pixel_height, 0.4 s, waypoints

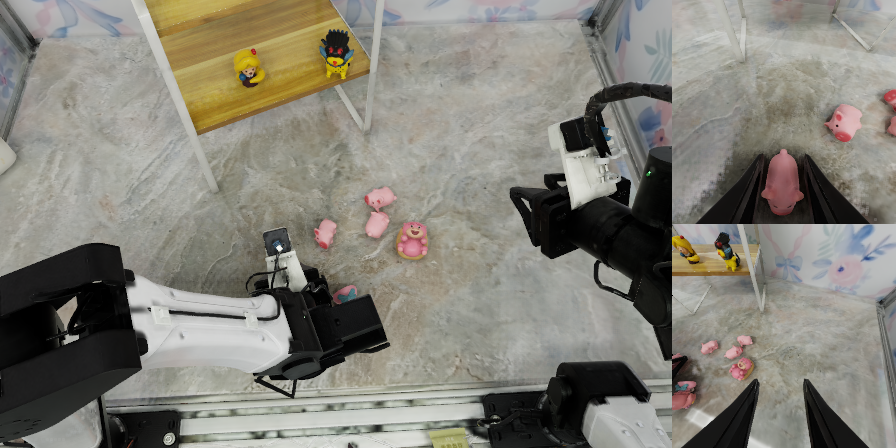R 244 509 302, -31 56 77, 93 0 38, 45. L -77 679 256, -20 59 78, 97 0 25, 45. Camera 701, 0 89 45, 100 0 0

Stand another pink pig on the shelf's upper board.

R536189191500500500501 L286274020511500503495
